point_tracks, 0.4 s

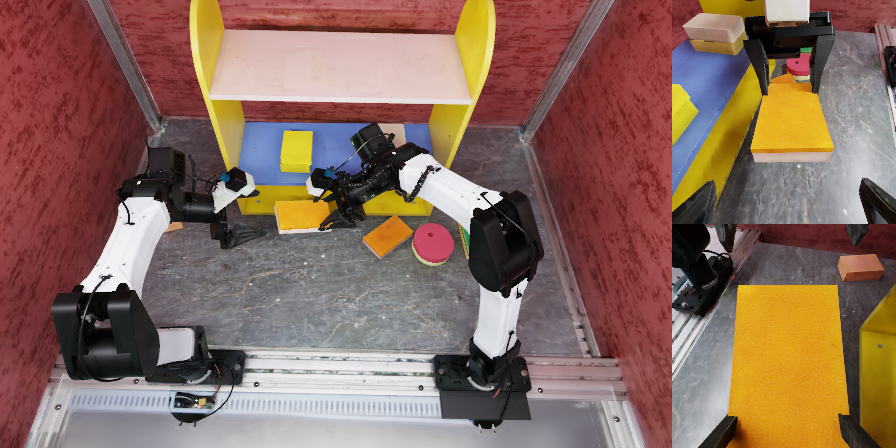R -34 -20 879, -80 47 38, -24 -82 51, 57. L -161 -23 824, 84 6 53, 24 85 -47, 91. Camera 923, 2 -53 -85
0: (366.1, 186.8, 0.834)
1: (324.0, 229.4, 0.859)
2: (316.3, 200.4, 0.899)
10: (195.7, 208.0, 0.760)
11: (260.8, 236.3, 0.797)
12: (252.7, 190.6, 0.850)

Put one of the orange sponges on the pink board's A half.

0: (366.1, 186.8, 0.834)
1: (323.4, 227.3, 0.862)
2: (316.8, 202.3, 0.896)
10: (196.2, 209.4, 0.760)
11: (261.4, 238.1, 0.793)
12: (254.2, 192.5, 0.848)
